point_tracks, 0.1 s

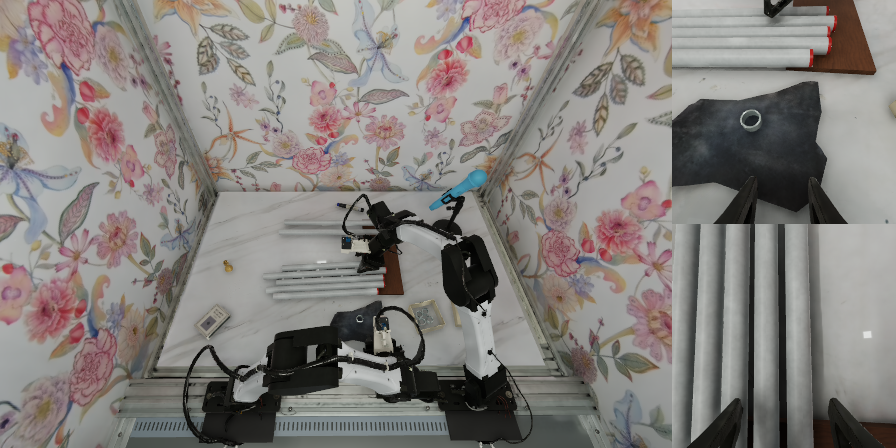R 79 129 977, -49 58 65, -3 -76 65, 62. L 114 327 829, -7 -25 97, 100 -6 6, 37. Camera 887, 0 -63 -77
0: (380.4, 243.2, 0.899)
1: (360.5, 272.7, 0.950)
2: (358.5, 252.3, 1.004)
10: (385.8, 368.8, 0.713)
11: (385.5, 337.3, 0.831)
12: (365.9, 338.9, 0.827)

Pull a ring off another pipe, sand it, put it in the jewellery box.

0: (379.2, 242.8, 0.898)
1: (358.5, 272.3, 0.948)
2: (356.2, 251.5, 1.001)
10: (385.8, 368.8, 0.713)
11: (385.6, 337.3, 0.831)
12: (365.8, 338.9, 0.827)
